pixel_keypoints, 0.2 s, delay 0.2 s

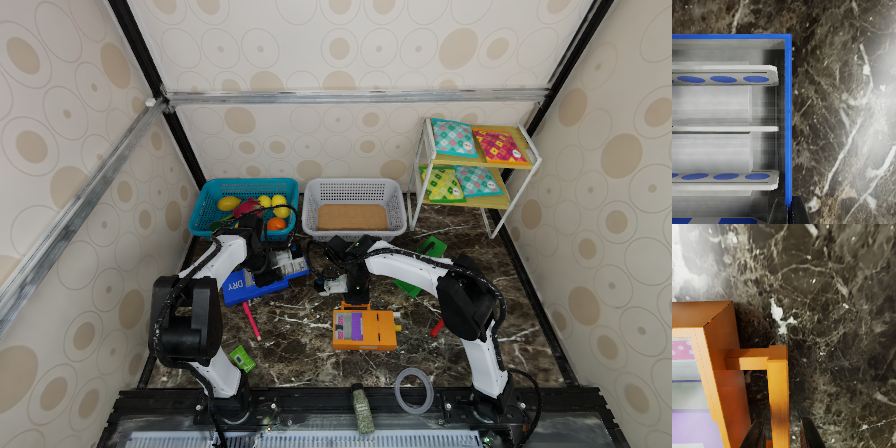R 54 221 880, -3 64 77, 2 -77 64, 21. L -168 159 885, 36 50 79, 32 73 -61, 3. Camera 875, 0 -64 -77

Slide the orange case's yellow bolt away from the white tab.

R558589450539629448538605456 L430551496452581499451575493
